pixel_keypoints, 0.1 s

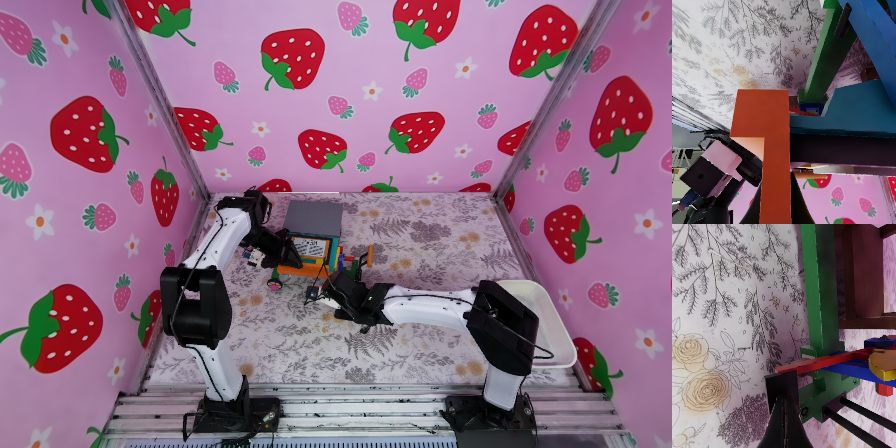R 17 200 885, -23 3 97, 21 -97 8, 0. L -102 106 836, 65 54 54, 14 -77 62, 8. Camera 885, -1 -64 -77

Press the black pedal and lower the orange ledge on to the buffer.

R518618501505609501507599501 L427529496462556497461565504
